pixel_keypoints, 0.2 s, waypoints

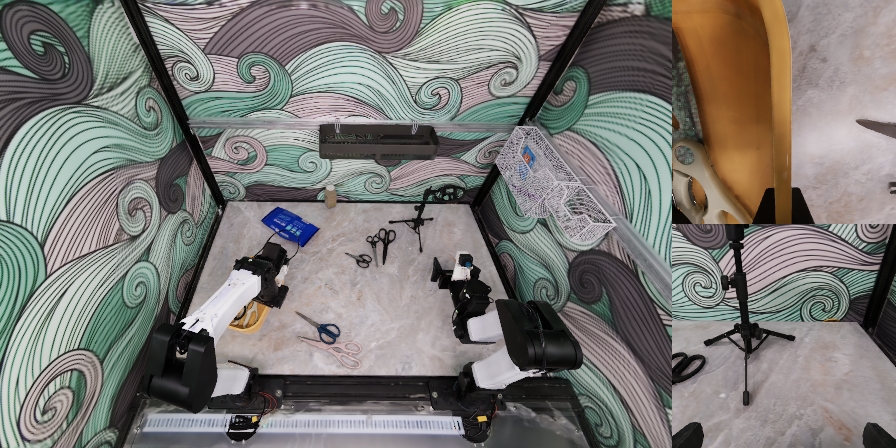R 379 124 903, 6 -68 73, 100 3 -6, 89. L -198 235 849, -6 50 86, 94 31 -11, 4. Camera 893, 1 -64 -77

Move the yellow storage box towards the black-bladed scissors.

R623602500596555500632556500 L431592492438609496434606495
